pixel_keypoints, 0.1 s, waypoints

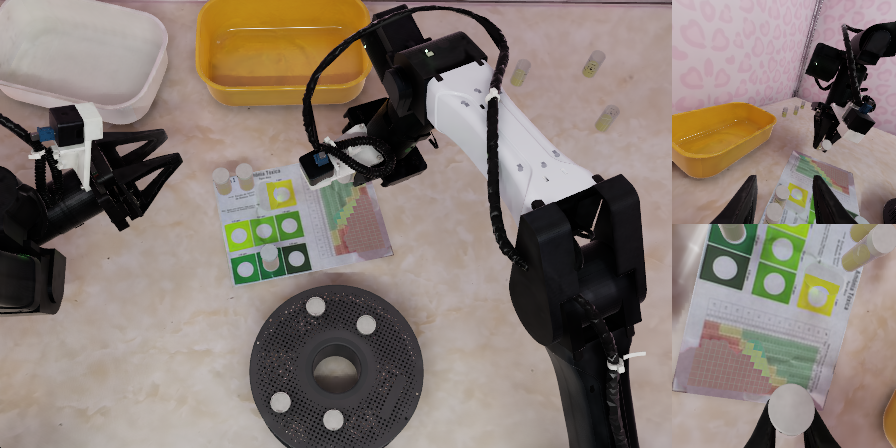R 27 -67 909, -38 38 84, -46 -87 18, 19. L -200 -85 818, 85 -50 19, 52 68 -52, 42. Camera 877, 2 -38 -92

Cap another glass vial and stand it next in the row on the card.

R552347543483423504479402502 L234467500339416500318366500
